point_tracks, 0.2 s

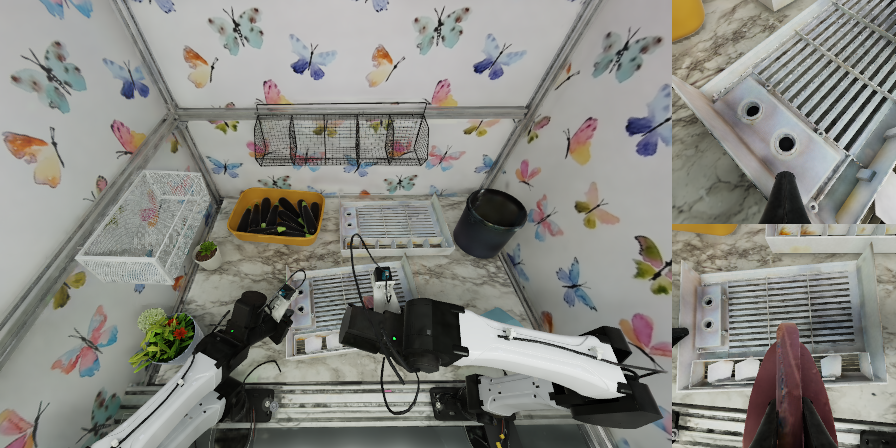R 92 210 569, -8 12 99, 100 -4 9, 17. L -134 258 734, 46 0 89, 78 49 -40, 0. Camera 802, 0 -63 -77
0: (393.2, 333.5, 0.450)
1: (368.9, 317.7, 0.567)
2: (384.9, 316.6, 0.570)
10: (259.8, 327.8, 0.627)
11: (292.2, 315.1, 0.730)
12: (287.4, 310.8, 0.738)

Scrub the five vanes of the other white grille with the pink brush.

0: (409.3, 317.7, 0.457)
1: (386.8, 304.6, 0.575)
2: (395.5, 304.0, 0.577)
10: (259.1, 328.9, 0.628)
11: (291.1, 317.1, 0.732)
12: (286.3, 312.8, 0.740)
